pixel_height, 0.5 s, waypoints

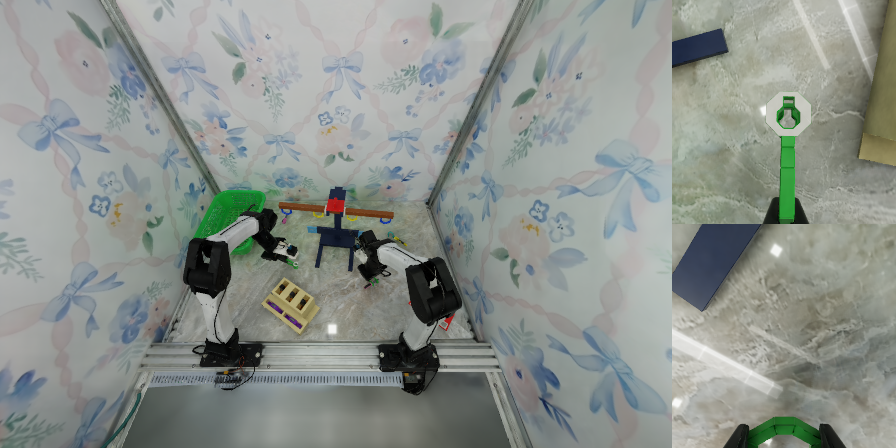R 139 859 417, -4 99 11, 85 -3 53, 37. L -217 816 462, 41 90 -16, -38 1 -93, 5. Camera 898, 0 78 63, 100 0 0

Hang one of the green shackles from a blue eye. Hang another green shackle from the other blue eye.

R360268126521497513489 L257251179508410526495
